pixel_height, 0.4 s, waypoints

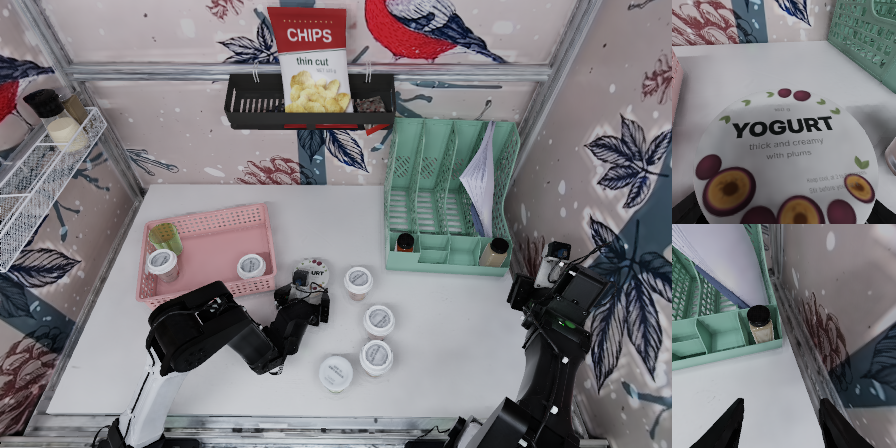R 416 691 408, 25 59 77, 95 1 -31, 54. L -69 858 489, 20 34 92, 98 0 -21, 83. Camera 877, 0 77 64, 100 0 0

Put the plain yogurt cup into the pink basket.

R532284186500500500501 L310286016500501500501
